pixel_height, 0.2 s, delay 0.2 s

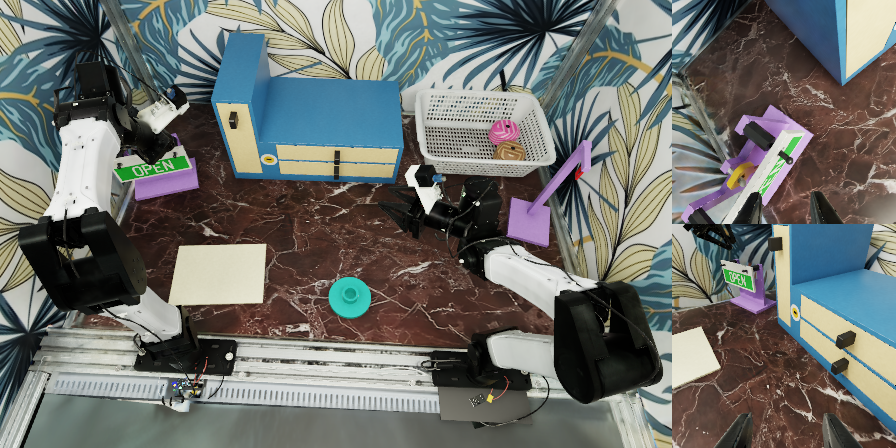R 125 657 462, -85 18 50, 51 1 86, 39. L -350 621 577, 10 80 59, 75 33 -58, 27. Camera 848, 2 86 52, 100 -2 0

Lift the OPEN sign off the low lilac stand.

R389198191500500500501 L146148204470530524499
